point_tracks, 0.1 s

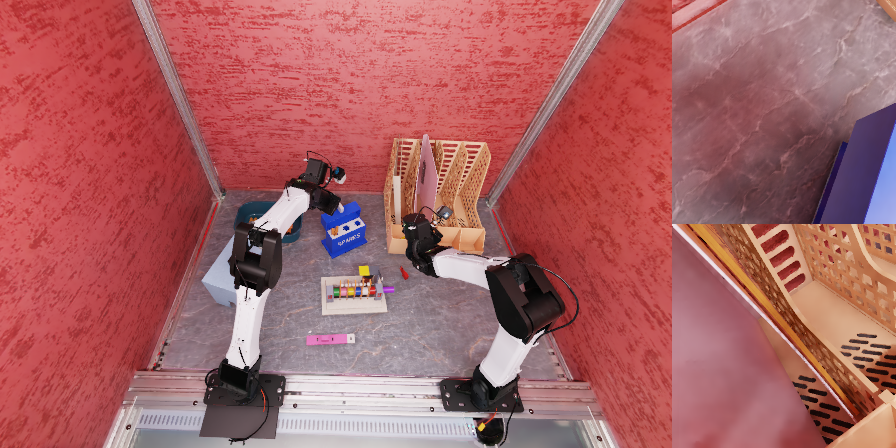R 290 -4 940, 38 -44 81, 77 63 -1, 58. L -8 -68 991, 40 10 91, 79 47 -39, 9. Camera 872, 2 -63 -77
0: (419.5, 240.6, 0.843)
1: (415.4, 215.1, 0.941)
2: (434.0, 230.2, 0.940)
10: (317.9, 198.0, 0.882)
11: (337.1, 206.2, 0.985)
12: (330.4, 202.4, 0.997)

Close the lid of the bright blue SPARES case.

0: (419.5, 240.6, 0.843)
1: (415.2, 214.9, 0.941)
2: (434.2, 230.4, 0.940)
10: (324.1, 200.3, 0.850)
11: (342.6, 209.1, 0.955)
12: (335.8, 205.3, 0.966)
